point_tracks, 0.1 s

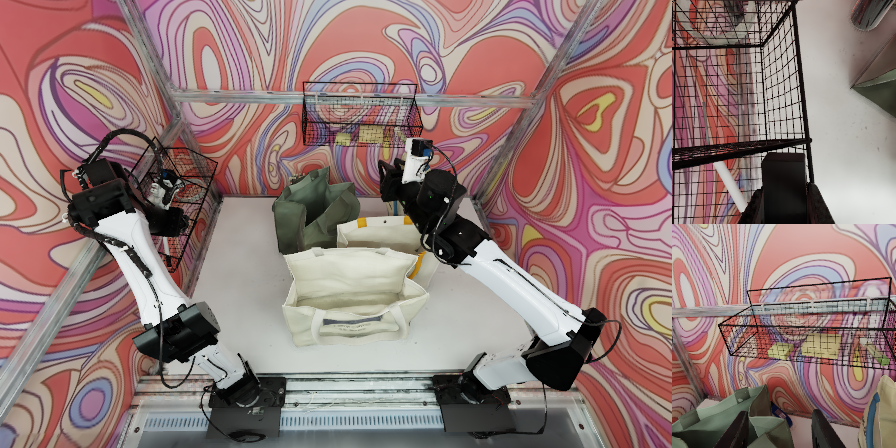R 127 -141 653, -33 -75 58, 93 -15 33, 42. L -390 2 683, -2 12 99, 99 12 0, 25. Camera 886, 1 -63 -78
0: (414.4, 199.7, 0.583)
1: (378.0, 165.4, 0.643)
2: (400.6, 163.5, 0.663)
10: (146.0, 217.8, 0.563)
11: (187.4, 225.7, 0.683)
12: (169.4, 223.5, 0.683)

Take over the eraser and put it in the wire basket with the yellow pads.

0: (409.3, 201.3, 0.595)
1: (367.0, 169.6, 0.641)
2: (390.3, 162.4, 0.665)
10: (154.0, 215.1, 0.545)
11: (199.7, 218.9, 0.662)
12: (184.2, 217.4, 0.666)
